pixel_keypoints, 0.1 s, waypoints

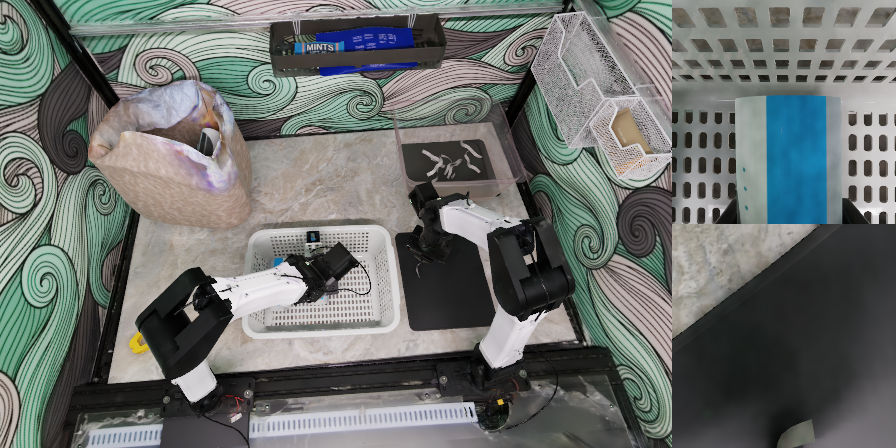R 229 89 980, 2 48 88, 85 45 -26, 3. L -47 136 940, -2 6 100, 100 -6 2, 49. Camera 919, -2 -49 -87

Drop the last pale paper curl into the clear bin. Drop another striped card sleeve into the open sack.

R596522505584551503589554505 L479588496493580496469582496
